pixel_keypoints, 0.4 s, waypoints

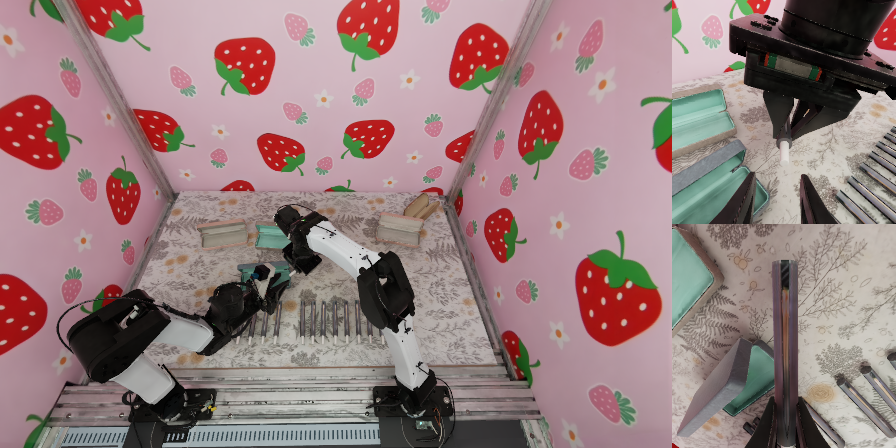R -111 131 919, -18 50 85, 72 65 -23, 14. L -161 166 879, 61 -44 66, 78 49 -40, 33. Camera 893, 3 -65 -76

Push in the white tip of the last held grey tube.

R467539500461560498466566502 L413622499453593497439575501
